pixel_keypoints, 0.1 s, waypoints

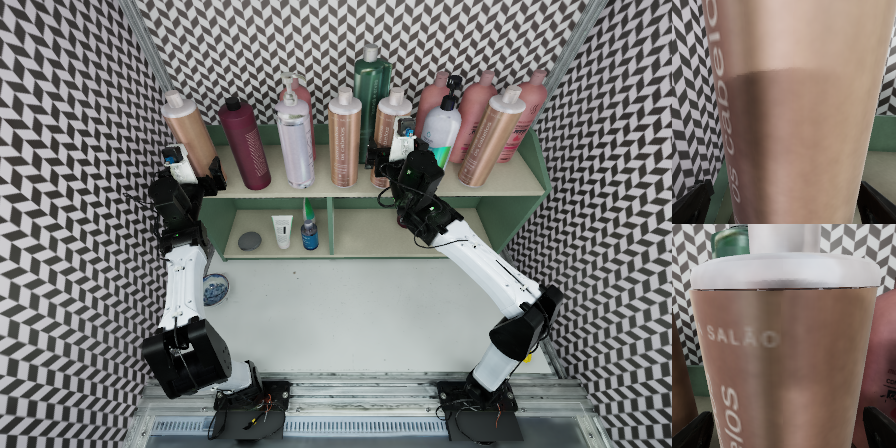R 134 -204 668, -8 -84 53, 100 -8 3, 93. L -356 -158 714, -8 -84 54, 100 -8 3, 93. Camera 899, -1 -63 -78

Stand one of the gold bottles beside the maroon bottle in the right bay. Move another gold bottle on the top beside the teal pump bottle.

R564426512529374511578371515 L357457516390401513343405510
